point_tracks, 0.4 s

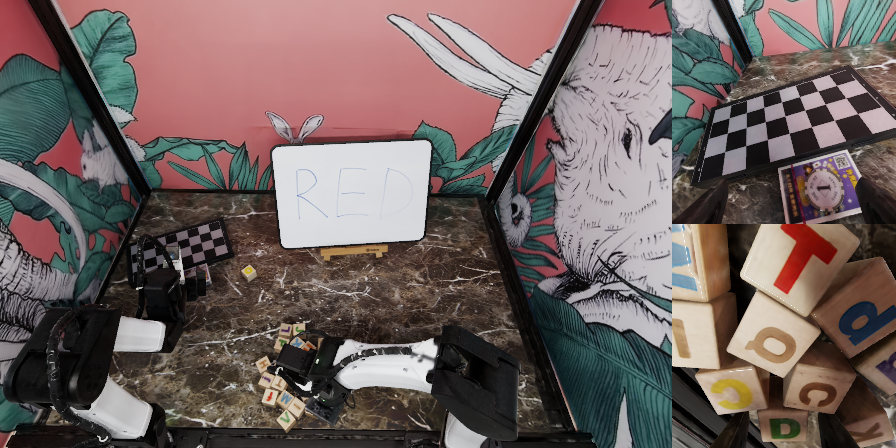R -10 390 796, 0 64 77, 46 -68 57, 46. L -409 123 939, -30 -42 86, 94 -1 33, 93. Camera 893, 2 -64 -77
0: (330.9, 386.7, 0.704)
1: (324.0, 418.2, 0.778)
2: (338.3, 389.1, 0.815)
10: (173.0, 299.8, 0.837)
11: (200.1, 270.7, 0.958)
12: (152.1, 273.1, 0.921)

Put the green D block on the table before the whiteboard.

0: (330.2, 386.6, 0.704)
1: (328.5, 407.6, 0.791)
2: (332.9, 398.8, 0.802)
